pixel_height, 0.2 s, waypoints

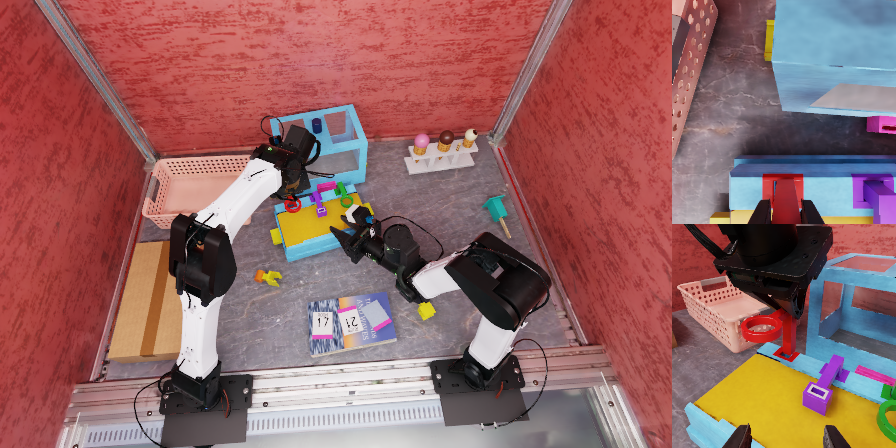R -8 748 460, -76 11 64, 65 -1 76, 35. L -147 754 584, -15 87 46, 95 0 31, 14. Camera 887, -2 85 53, 100 2 0

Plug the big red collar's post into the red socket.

R340225140500500501501 L286184149500500500486
